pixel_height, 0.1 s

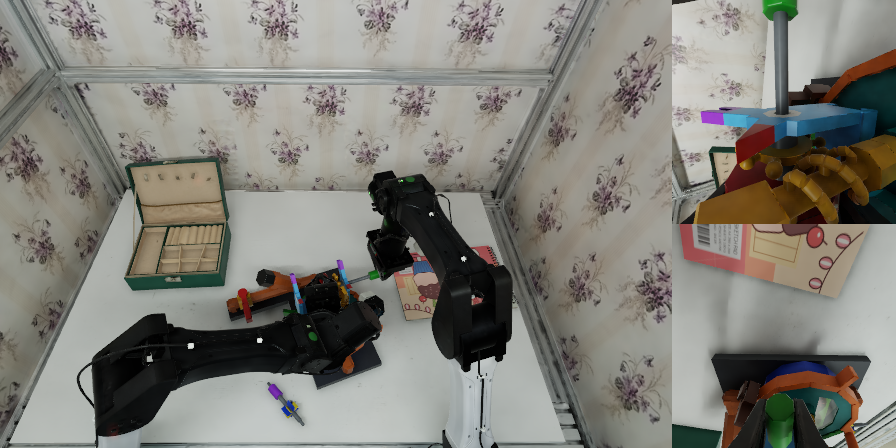R 113 729 484, -9 100 -3, 35 0 -94, 18. L -15 730 428, -7 44 90, 16 89 -42, 69. Camera 867, 1 76 65, 100 -2 0

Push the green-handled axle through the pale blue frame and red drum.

R382271138500500500482 L324293137500500500464
